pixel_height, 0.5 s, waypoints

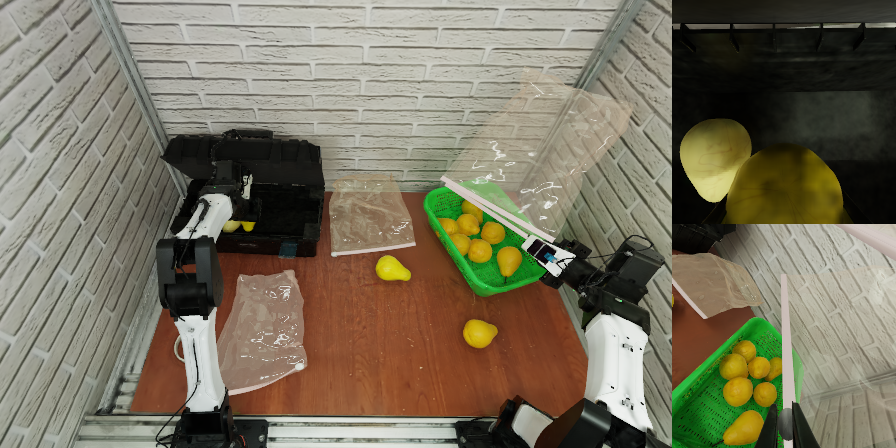R 426 613 447, -38 28 88, 51 -73 45, 10. L -253 796 686, 4 84 55, 100 -1 -7, 55. Camera 895, 1 78 63, 100 -1 0

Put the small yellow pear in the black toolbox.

R532243282500500500490 L251222047484499502519
